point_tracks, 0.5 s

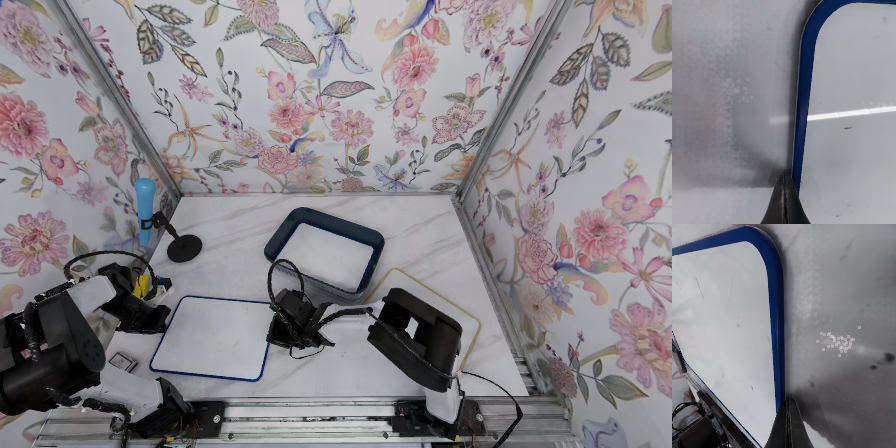R -171 314 756, -63 46 63, 77 46 43, 0. L -487 294 770, 9 64 76, 99 0 -11, 0. Camera 794, 0 -64 -77
0: (297.5, 328.3, 0.681)
1: (270.8, 337.0, 0.752)
2: (277.2, 339.0, 0.760)
10: (134.4, 311.8, 0.678)
11: (165.5, 328.8, 0.769)
12: (158.9, 328.5, 0.771)

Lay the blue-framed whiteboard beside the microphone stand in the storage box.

0: (304.1, 331.4, 0.697)
1: (266.4, 335.2, 0.744)
2: (271.3, 337.6, 0.756)
10: (135.4, 312.6, 0.676)
11: (167.8, 329.9, 0.766)
12: (161.4, 329.7, 0.768)
